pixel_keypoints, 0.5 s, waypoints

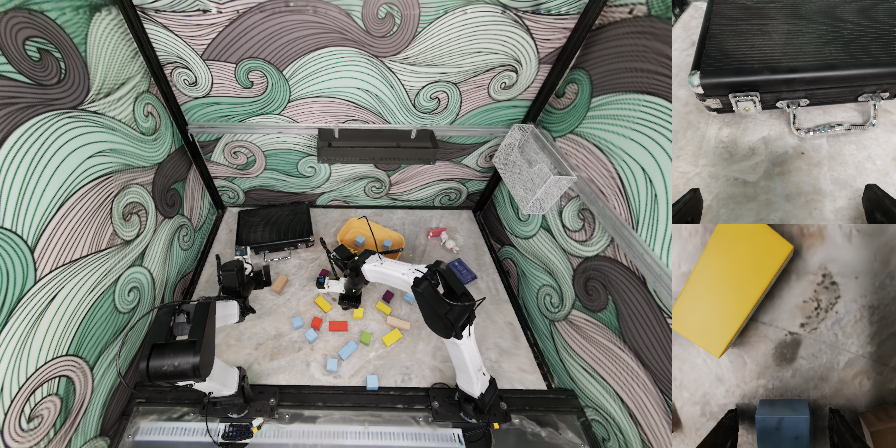R 34 258 929, -19 63 75, 15 -74 66, 52. L -282 155 937, -3 -29 96, 100 -8 0, 93. Camera 886, 0 -66 -76

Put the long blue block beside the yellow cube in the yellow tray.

R518588500510620515510607486 L408594500
